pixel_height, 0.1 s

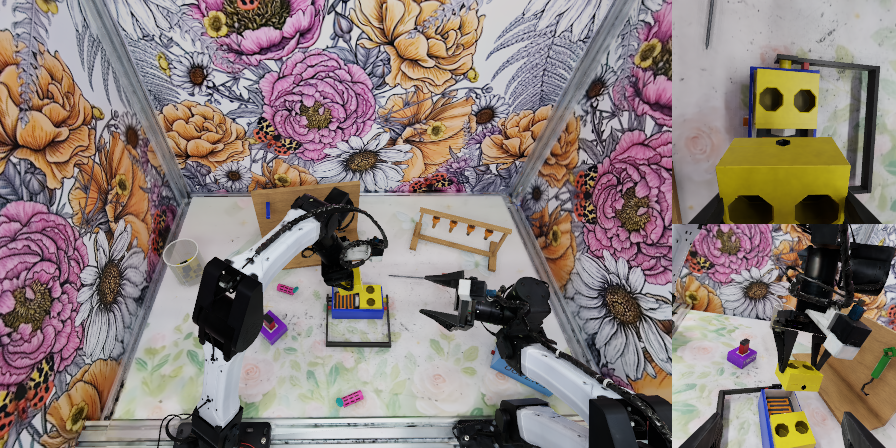R 198 658 365, -97 0 25, 24 -26 94, 69. L 32 736 460, 38 92 -6, 3 -8 -100, 62. Camera 880, 0 76 65, 100 0 0

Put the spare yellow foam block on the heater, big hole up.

R429295222500500500501 L345284120495501507489
